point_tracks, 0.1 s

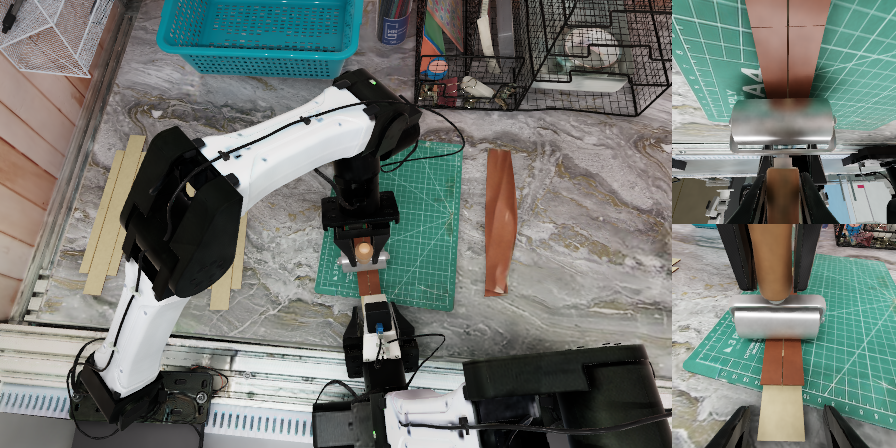R 60 136 704, -6 -69 72, 99 -11 -3, 51. L 41 47 670, 10 81 58, 99 -10 -2, 23. Camera 721, -4 -36 -93
0: (385.5, 386.4, 0.618)
1: (351.9, 315.1, 0.705)
2: (397.8, 310.1, 0.703)
10: (358.0, 185.9, 0.600)
11: (378.2, 254.6, 0.669)
12: (349.2, 257.6, 0.670)

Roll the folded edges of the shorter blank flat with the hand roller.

0: (389.2, 390.6, 0.602)
1: (355.2, 317.4, 0.691)
2: (403.1, 312.6, 0.687)
10: (360.0, 200.2, 0.604)
11: (370.8, 270.2, 0.670)
12: (357.2, 271.3, 0.670)
